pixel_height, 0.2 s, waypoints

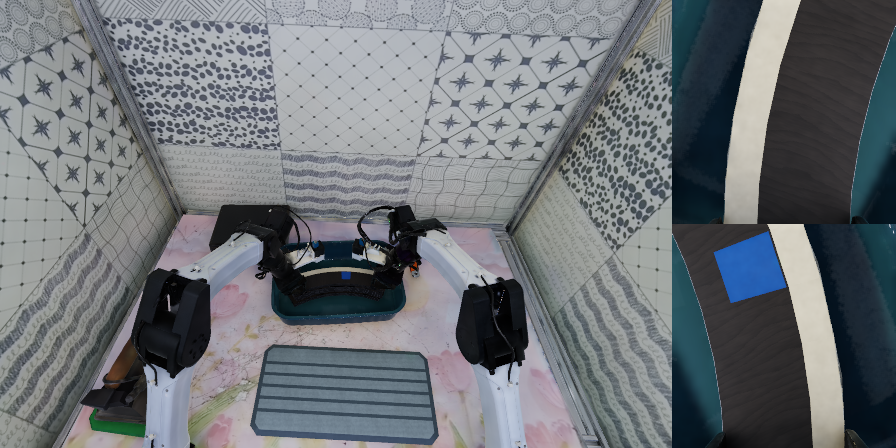R 131 751 517, -37 92 11, 33 2 95, 55. L -88 751 502, 35 92 16, 45 -1 -89, 55. Camera 820, 2 72 69, 100 -2 0

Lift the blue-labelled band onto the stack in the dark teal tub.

R377278068500500500489 L298282068499500499489
